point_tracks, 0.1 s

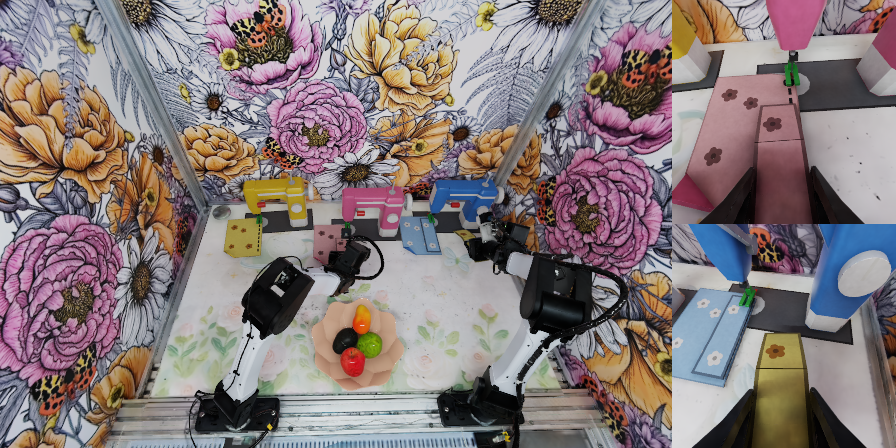R 467 62 1040, -14 -19 97, 99 -13 11, 49. L 26 105 1056, 0 -26 97, 100 5 1, 50. Camera 912, 0 -65 -76
0: (496.4, 252.1, 0.924)
1: (464.0, 243.6, 1.037)
2: (482.9, 240.9, 1.044)
10: (344.5, 268.6, 0.941)
11: (353.8, 255.1, 1.057)
12: (333.6, 254.1, 1.056)

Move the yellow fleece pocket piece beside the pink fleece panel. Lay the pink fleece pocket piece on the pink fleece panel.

0: (496.4, 252.1, 0.924)
1: (464.8, 243.5, 1.037)
2: (482.2, 241.0, 1.044)
10: (345.1, 266.6, 0.945)
11: (355.0, 252.4, 1.059)
12: (336.1, 251.7, 1.061)
